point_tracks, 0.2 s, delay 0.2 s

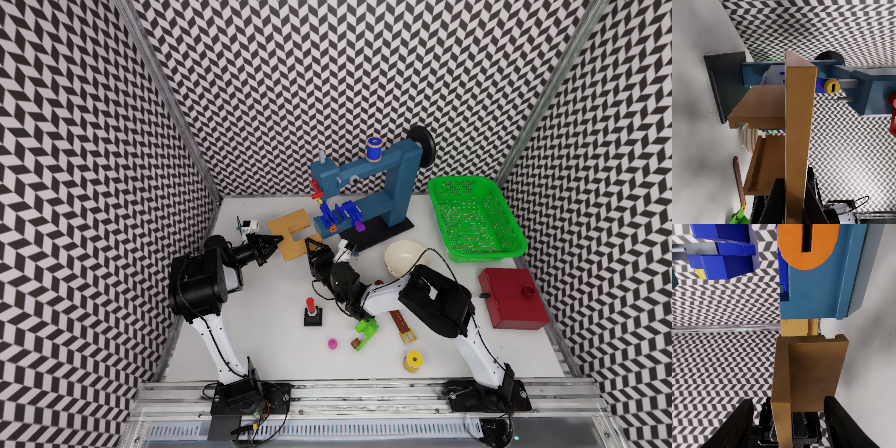R -81 71 883, -57 -64 52, 0 63 78, 56. L -175 50 900, 89 -37 27, -1 -61 -79, 8. Camera 884, -2 -63 -78
0: (331.6, 276.2, 0.821)
1: (308.6, 240.1, 0.854)
2: (310.5, 254.2, 0.913)
10: (242.2, 255.4, 0.868)
11: (279.0, 237.5, 0.889)
12: (280.5, 242.5, 0.912)

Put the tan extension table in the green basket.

0: (331.6, 276.1, 0.821)
1: (309.3, 245.5, 0.875)
2: (309.8, 249.2, 0.891)
10: (242.2, 255.4, 0.867)
11: (279.3, 238.2, 0.893)
12: (280.3, 241.9, 0.909)
